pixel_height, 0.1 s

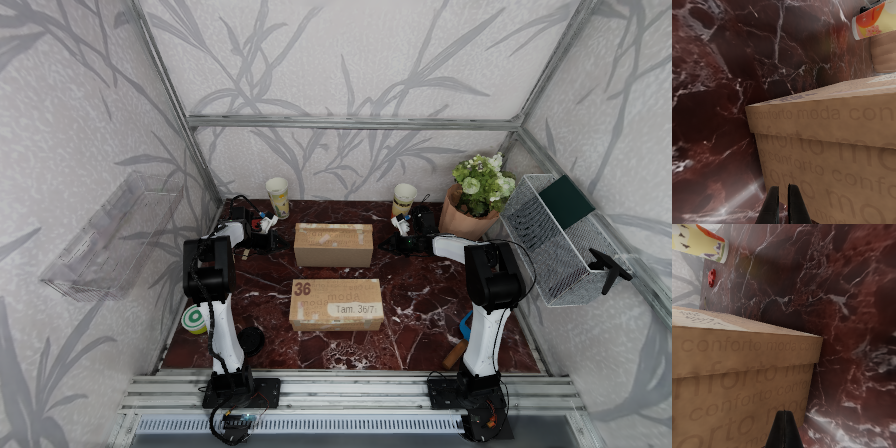R 174 809 590, -76 57 32, 64 75 17, 0. L -172 808 591, 76 59 27, 65 -74 -19, 5. Camera 879, 1 76 65, 100 -1 0

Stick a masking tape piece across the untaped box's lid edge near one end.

R382247074501499500500 L280246071504495511515
